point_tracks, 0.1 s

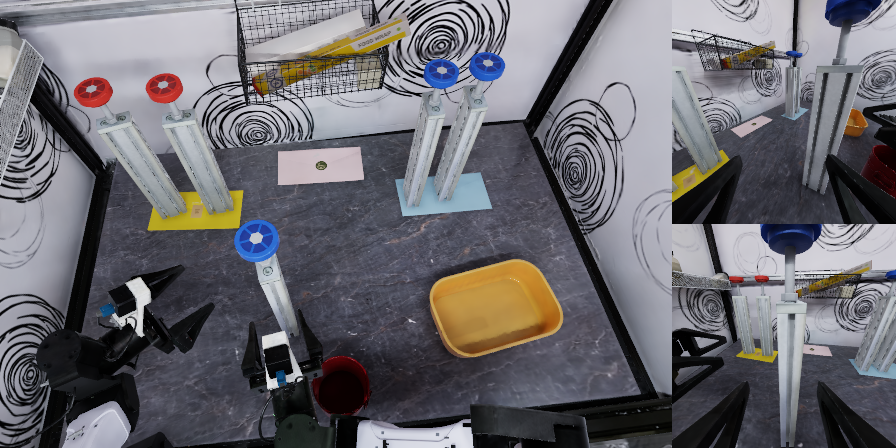R -92 155 641, -27 -85 46, 96 -23 13, 69. L -237 109 681, 74 -60 31, 68 63 -38, 89. Camera 865, -1 -50 -87
0: (293.4, 405.9, 0.586)
1: (247.6, 332.0, 0.635)
2: (304.5, 316.7, 0.647)
10: (126.1, 340.6, 0.644)
11: (210.1, 313.9, 0.661)
12: (173.9, 267.8, 0.702)

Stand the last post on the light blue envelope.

0: (294.4, 405.9, 0.587)
1: (248.6, 332.3, 0.636)
2: (305.2, 316.8, 0.648)
10: (124.5, 339.2, 0.642)
11: (208.8, 312.3, 0.659)
12: (172.2, 266.0, 0.699)
